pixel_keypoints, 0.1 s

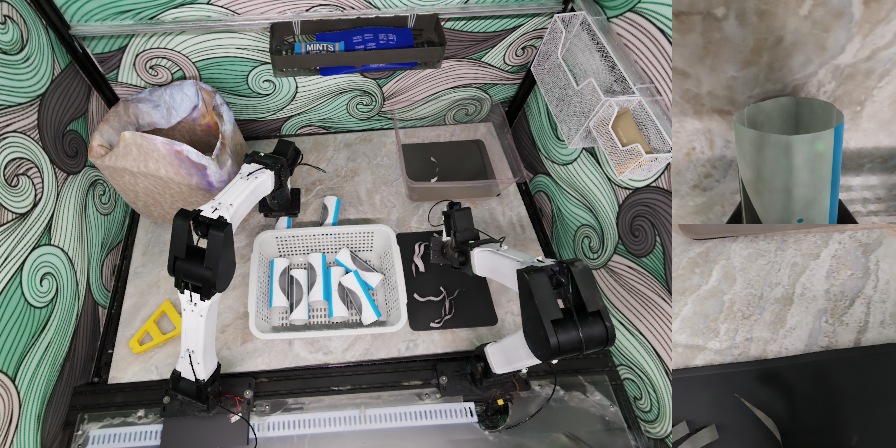R 284 65 992, 4 1 100, 100 4 -4, 2. L -138 -27 1003, 0 37 93, 100 -1 0, 40. Camera 919, -2 -49 -87

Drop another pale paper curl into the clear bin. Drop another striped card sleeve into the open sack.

R627536441610534449616535449 L432426387452456403432456405
